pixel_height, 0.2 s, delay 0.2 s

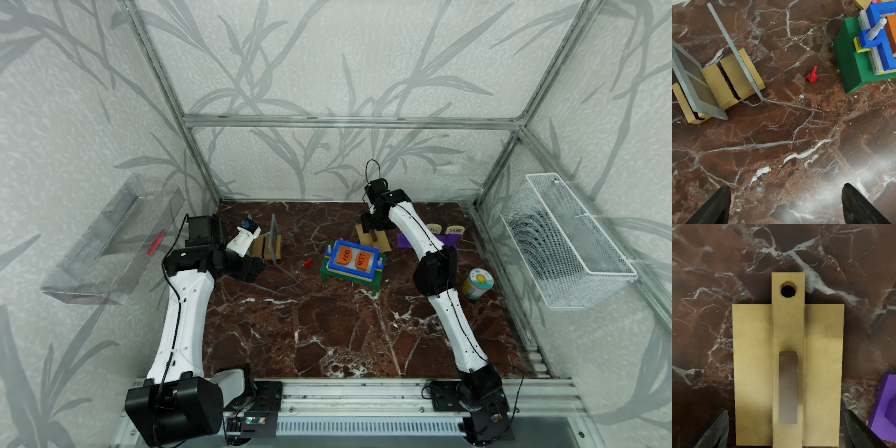R 153 810 655, -5 94 34, 98 -1 17, 72. L -232 654 404, 25 82 52, 90 0 -44, 72. Camera 886, 1 77 64, 100 -1 0

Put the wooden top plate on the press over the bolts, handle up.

R375232055500500500464 L251262233500500500499
